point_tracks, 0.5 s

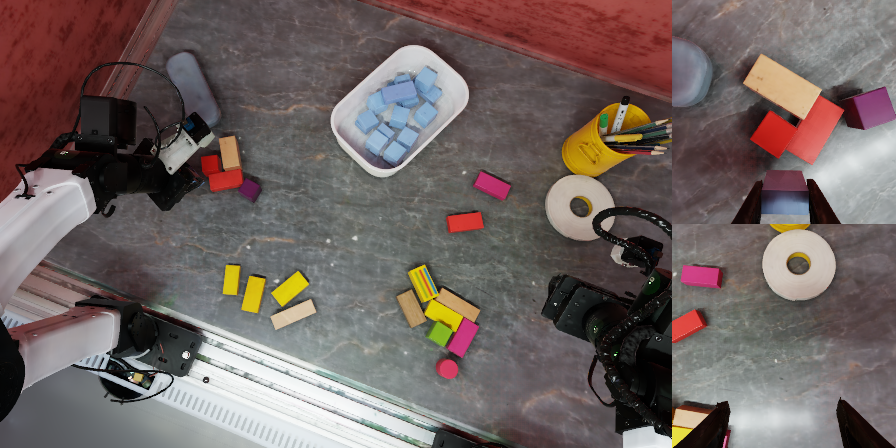R 355 101 642, 18 -27 95, 93 36 -8, 72. L -250 -84 763, 33 -9 94, 68 72 -17, 28. Camera 786, 1 -22 -97
0: (615.7, 335.6, 0.528)
1: (550.6, 281.7, 0.645)
2: (612.8, 305.8, 0.638)
10: (138.6, 174.2, 0.650)
11: (199.3, 185.2, 0.759)
12: (181.9, 165.6, 0.767)

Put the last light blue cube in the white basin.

0: (615.7, 335.7, 0.528)
1: (550.6, 281.8, 0.645)
2: (612.6, 305.8, 0.638)
10: (171.1, 147.3, 0.600)
11: (225.1, 161.2, 0.713)
12: (210.0, 145.2, 0.718)
